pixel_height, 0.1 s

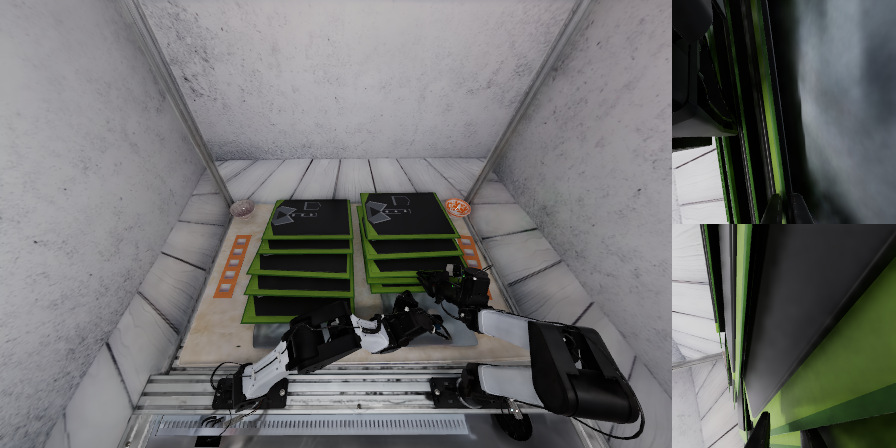R 296 726 384, -52 45 72, 25 89 -37, 21. L 244 759 333, 37 36 86, -11 93 -35, 4. Camera 801, 0 75 66, 100 1 0

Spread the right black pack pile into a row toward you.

R421276075500500500498 L407294042500500500496
